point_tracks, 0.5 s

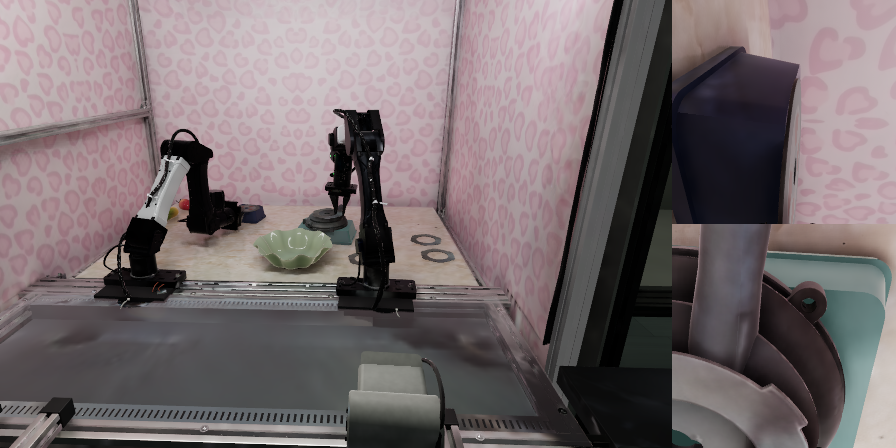R 12 -44 1460, -7 94 34, 99 11 -10, 20. L -350 -47 1607, 29 -20 94, 3 -98 -22, 16. Camera 536, 0 -94 -33
0: (342.4, 176.1, 1.419)
1: (333.8, 210.3, 1.462)
2: (345.5, 211.6, 1.458)
10: (223.6, 217.3, 1.494)
11: (240.9, 206.6, 1.603)
12: (241.0, 216.1, 1.611)

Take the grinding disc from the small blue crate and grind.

0: (342.2, 179.0, 1.422)
1: (335.7, 213.6, 1.463)
2: (344.2, 214.4, 1.460)
10: (224.7, 218.9, 1.503)
11: (241.8, 208.5, 1.611)
12: (242.0, 216.0, 1.618)
